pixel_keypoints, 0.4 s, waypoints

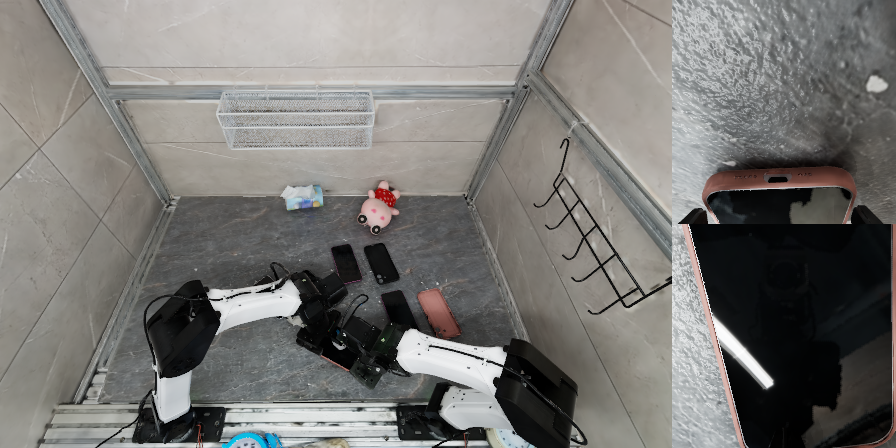R 75 370 815, -13 55 82, 61 -61 51, 0. L -29 311 855, 20 71 68, 50 -67 55, 72. Camera 888, 0 -64 -77

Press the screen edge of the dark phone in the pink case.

R545708506536730503540720502 L479639508497654504481694508
